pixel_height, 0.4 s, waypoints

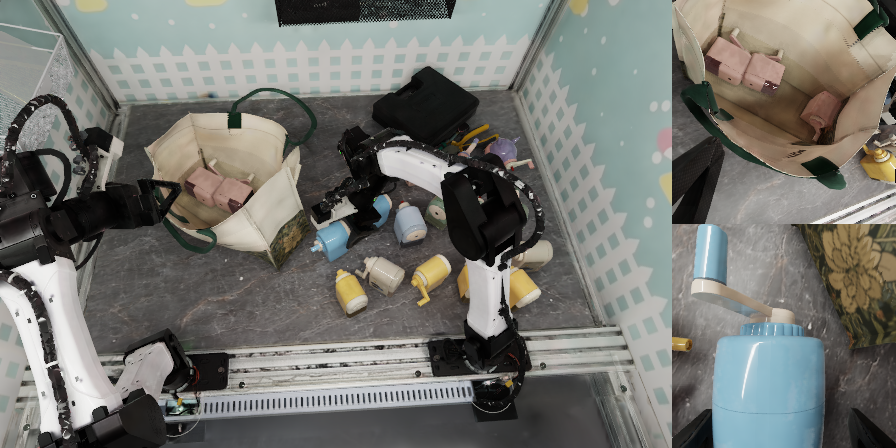R 13 814 439, -42 86 -28, -54 1 84, 78. L -298 567 377, 41 55 73, 90 -39 -21, 94. Camera 873, 0 87 49, 100 0 0

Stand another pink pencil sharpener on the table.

R349213119502499500501 L152190307500499499501
